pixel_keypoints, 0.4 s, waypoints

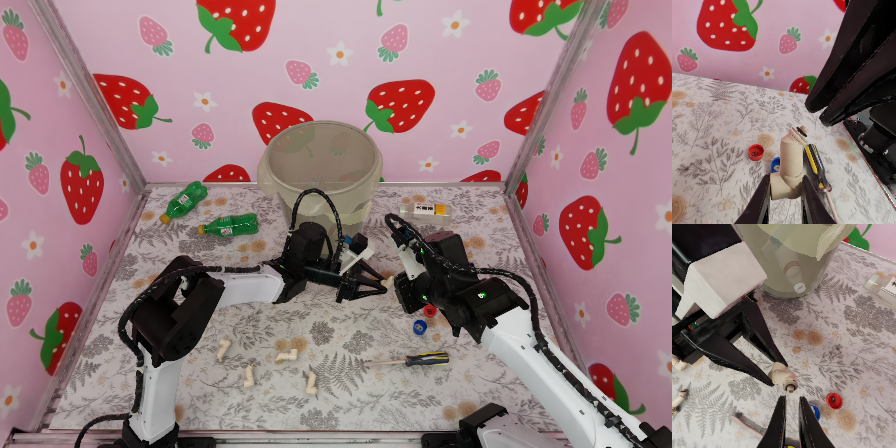R 133 113 782, -32 0 95, 88 -38 30, 12. L 95 132 838, 97 24 3, -12 59 -80, 23. Camera 875, -1 -64 -76

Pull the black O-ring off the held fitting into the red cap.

R597598509559587509570580507 L490572500544599505544583495
